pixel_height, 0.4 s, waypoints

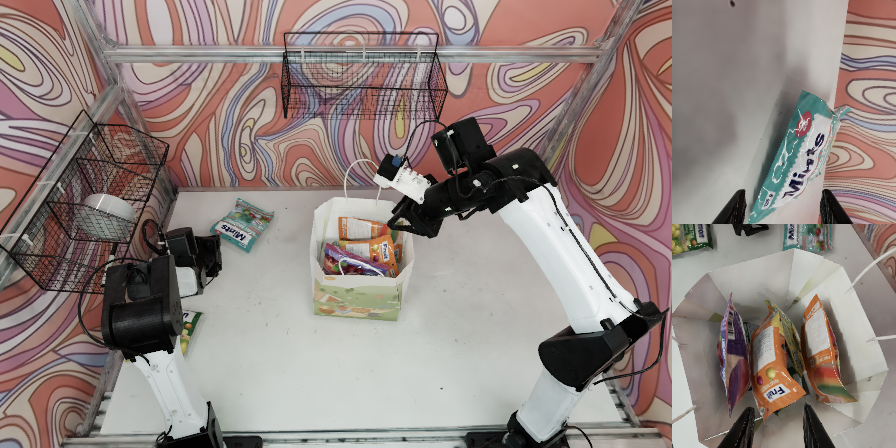R 113 539 459, -58 77 28, 42 -1 91, 27. L -324 827 608, 6 55 83, 2 -83 55, 43. Camera 880, 0 77 64, 100 0 0

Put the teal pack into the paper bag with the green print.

R422202358511535508513 L218240073507506501501
